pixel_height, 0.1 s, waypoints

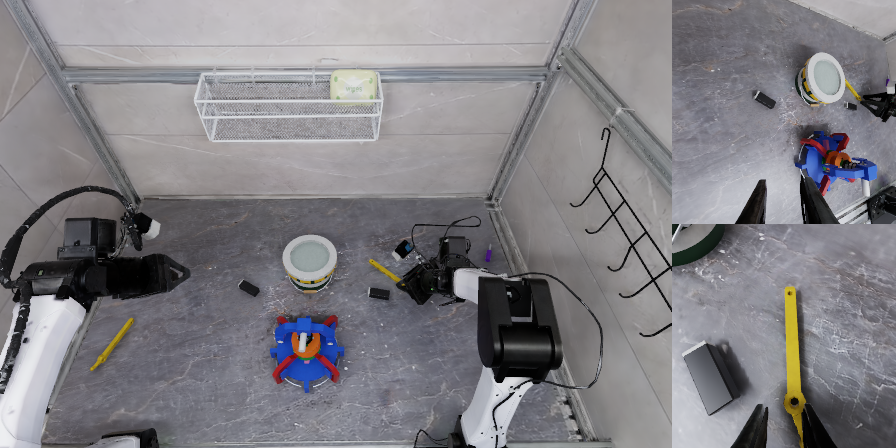R 182 855 534, -48 75 45, 70 2 72, 26. L -309 635 413, 42 74 53, 89 -45 -7, 23. Camera 885, 0 76 65, 100 0 0

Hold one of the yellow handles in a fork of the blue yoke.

R404276045505499502501 L178275249500500501499
